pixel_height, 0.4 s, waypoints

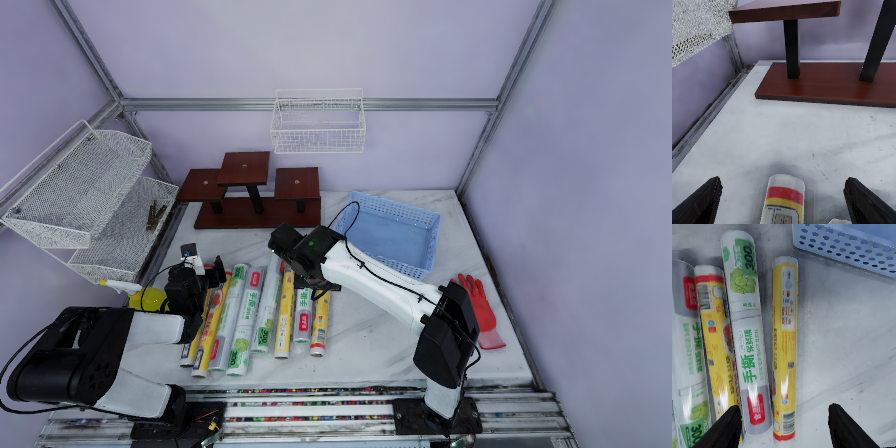R -38 627 328, 3 94 33, 100 -1 -7, 58. L -400 706 428, -26 33 91, 97 10 24, 89. Camera 793, 0 78 63, 100 0 0

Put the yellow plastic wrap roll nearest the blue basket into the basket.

R322298057490501501494 L202262088
